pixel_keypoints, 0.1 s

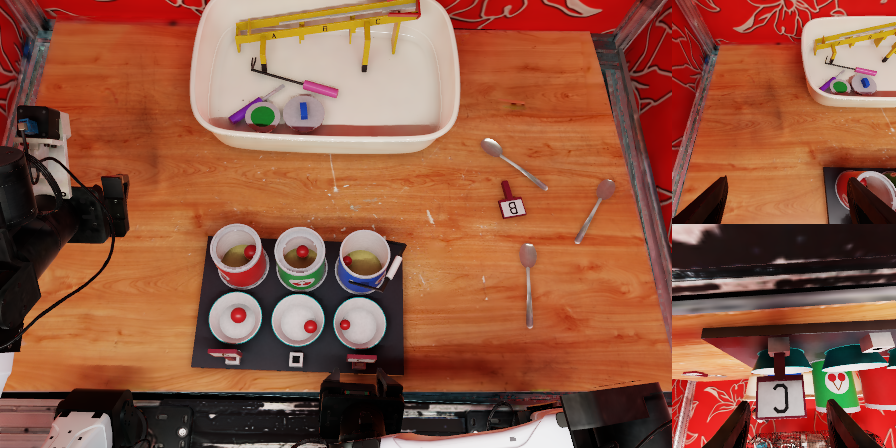R 31 215 759, -2 -36 93, -100 -7 -4, 53. L -301 -50 649, -1 -47 88, 100 3 3, 80. Camera 860, 3 -37 -93

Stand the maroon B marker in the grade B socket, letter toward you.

R535840444555752457501732450 L206510500296440500209437500
